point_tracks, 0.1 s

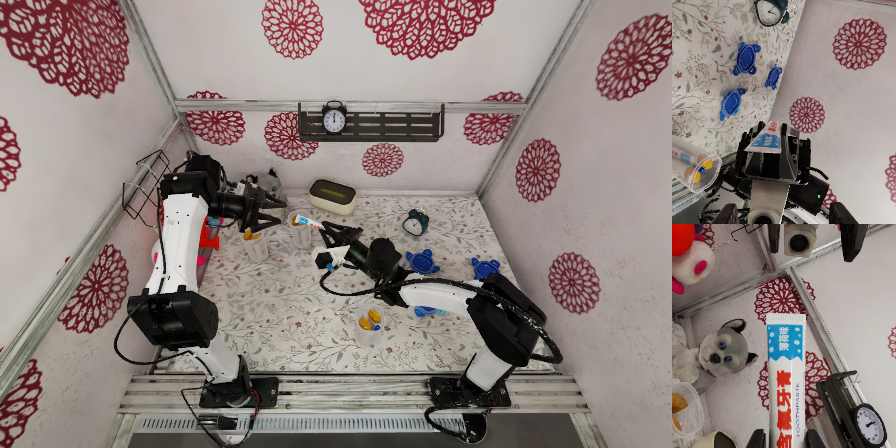R -29 11 747, -76 -58 31, 34 -75 -57, 17. L -144 -28 695, 85 11 51, 39 -79 -48, 45. Camera 879, 0 -64 -77
0: (360.3, 255.6, 0.710)
1: (323.1, 233.2, 0.757)
2: (327.5, 223.0, 0.736)
10: (227.7, 205.8, 0.633)
11: (282.2, 202.1, 0.679)
12: (274.5, 223.1, 0.710)

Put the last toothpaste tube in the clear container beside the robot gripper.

0: (359.8, 254.4, 0.705)
1: (322.9, 229.9, 0.747)
2: (327.1, 221.1, 0.729)
10: (227.7, 205.8, 0.633)
11: (282.1, 202.1, 0.679)
12: (274.6, 223.1, 0.710)
